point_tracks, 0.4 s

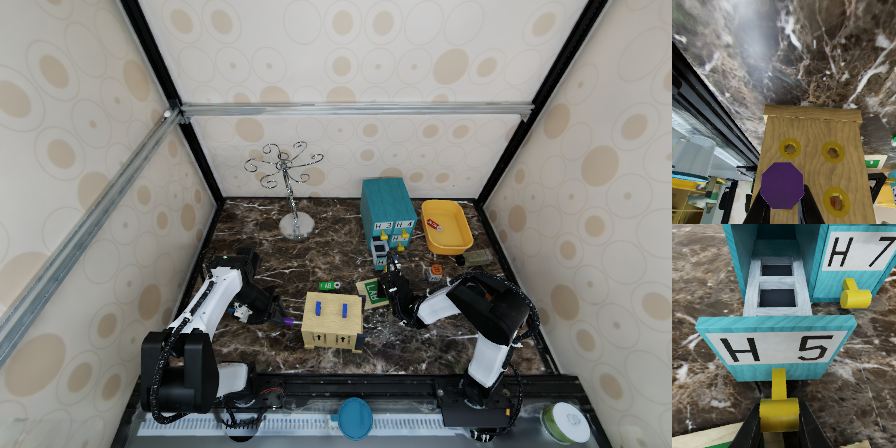R 177 177 968, -6 -32 94, 100 -5 5, 22. L -151 264 775, 51 65 56, 10 -69 72, 17. Camera 883, 1 -65 -76
0: (395.9, 294.3, 0.854)
1: (380.8, 275.3, 0.967)
2: (392.9, 274.6, 0.968)
10: (252.8, 296.9, 0.708)
11: (283.3, 312.5, 0.789)
12: (280.2, 325.1, 0.762)

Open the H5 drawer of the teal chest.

0: (403.8, 313.3, 0.813)
1: (389.9, 296.8, 0.932)
2: (401.4, 295.8, 0.931)
10: (252.7, 297.0, 0.708)
11: (282.6, 315.4, 0.783)
12: (280.9, 322.1, 0.768)
